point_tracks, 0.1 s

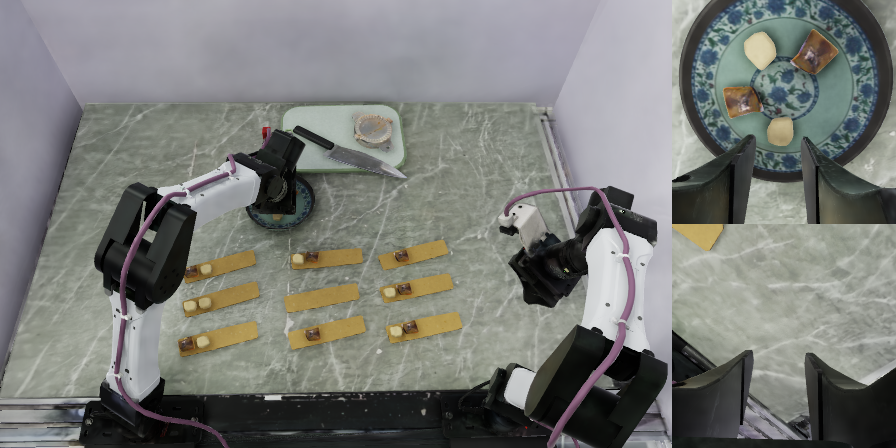R 345 111 910, -32 27 91, 65 -63 42, 40. L -125 -35 1089, -3 -1 100, 100 2 3, 36. Camera 955, 3 -52 -85
0: (585.9, 275.6, 0.801)
1: (525.3, 299.9, 0.897)
2: (542.2, 276.3, 0.922)
10: (270.6, 205.8, 0.970)
11: (289.6, 207.7, 1.090)
12: (262.7, 207.1, 1.089)

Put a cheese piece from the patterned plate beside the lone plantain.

0: (586.0, 275.7, 0.801)
1: (525.5, 299.9, 0.897)
2: (542.3, 276.4, 0.922)
10: (271.2, 207.4, 0.976)
11: (289.6, 208.6, 1.097)
12: (263.4, 208.2, 1.096)
